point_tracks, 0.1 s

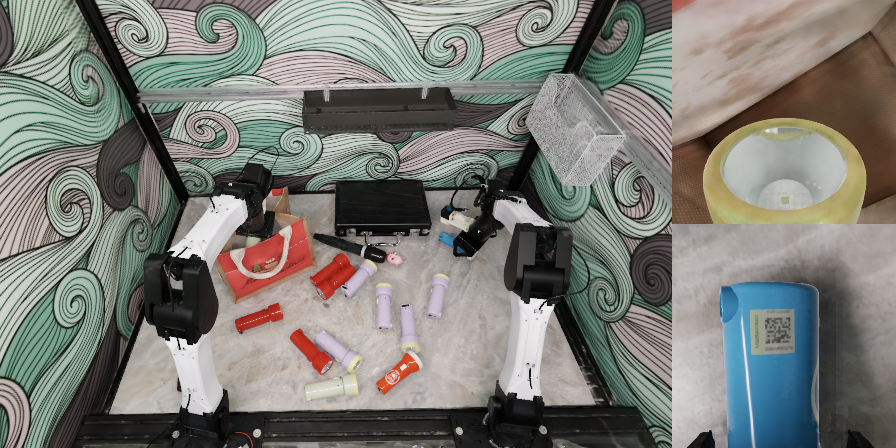R 380 68 1065, -16 49 86, 69 -57 45, 62. L -217 19 954, -14 30 94, 98 14 11, 34. Camera 879, -3 -66 -75
0: (483.3, 227.3, 0.962)
1: (455.4, 254.8, 1.046)
2: (469.8, 238.6, 1.083)
10: (251.8, 216.8, 0.841)
11: (265.5, 232.4, 0.957)
12: (245.2, 229.6, 0.951)

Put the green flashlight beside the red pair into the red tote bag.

10: (249.2, 221.3, 0.871)
11: (261.8, 241.5, 0.979)
12: (248.6, 237.7, 0.980)
